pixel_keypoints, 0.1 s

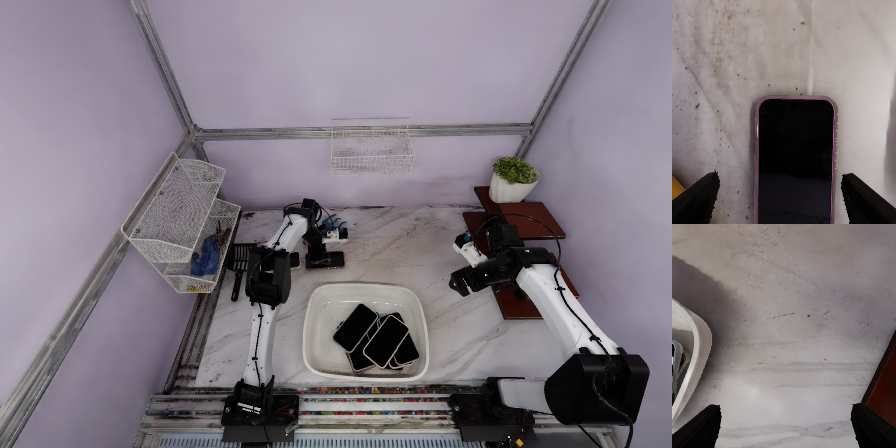R 375 157 825, -15 33 93, 91 -33 26, 88. L -34 99 1053, 41 51 76, 9 80 -59, 89. Camera 911, -2 -66 -75

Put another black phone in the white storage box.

R656570500613593499644570501 L476521510490568502488527512
